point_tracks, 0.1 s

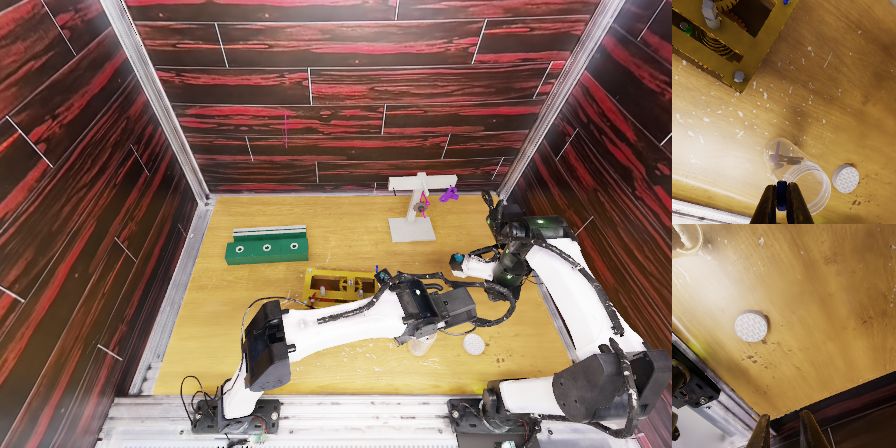R 371 164 742, 9 62 78, 47 -72 52, 20. L 163 216 734, 10 24 97, 84 -53 5, 5. Camera 885, -1 -63 -77
0: (511.2, 267.5, 0.648)
1: (492.2, 301.0, 0.731)
2: (495.8, 286.9, 0.752)
10: (413.5, 319.8, 0.618)
11: (410.7, 313.9, 0.735)
12: (401.8, 319.8, 0.733)

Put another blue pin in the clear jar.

0: (511.2, 267.5, 0.648)
1: (492.2, 301.0, 0.731)
2: (495.8, 286.8, 0.752)
10: (427.9, 327.3, 0.616)
11: (422.4, 316.3, 0.733)
12: (414.7, 320.3, 0.734)
